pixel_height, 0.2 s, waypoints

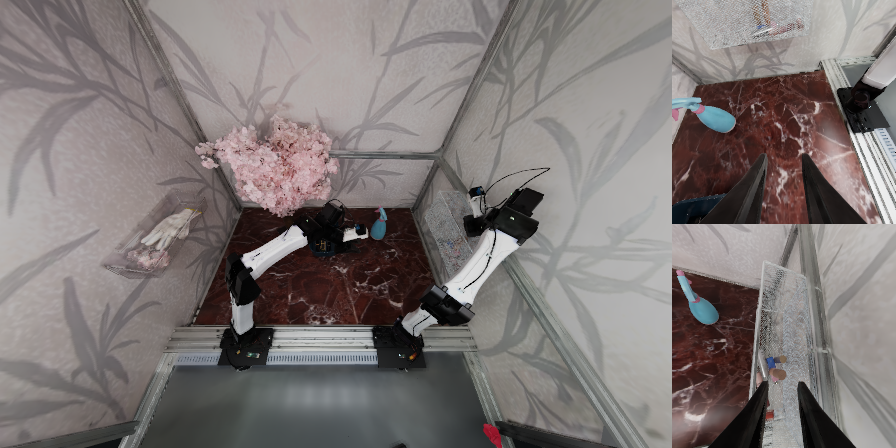R 484 492 422, 26 69 67, 94 -35 0, 33. L 96 630 407, 80 60 -1, -8 8 -99, 36. Camera 899, 1 77 64, 100 -2 0

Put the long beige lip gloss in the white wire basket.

R473220418505498497499 L357246273501500499500
